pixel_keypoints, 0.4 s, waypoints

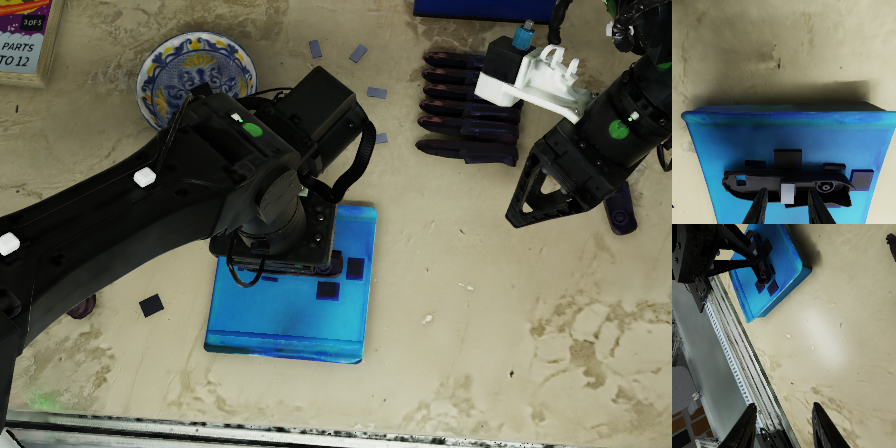R 163 -18 758, -53 56 64, 53 -37 76, 39. L -44 26 843, 10 31 94, 99 9 -14, 26. Camera 860, -4 -31 -95

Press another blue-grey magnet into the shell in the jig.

R799333500681487502705451498 L428475482463538487443535483
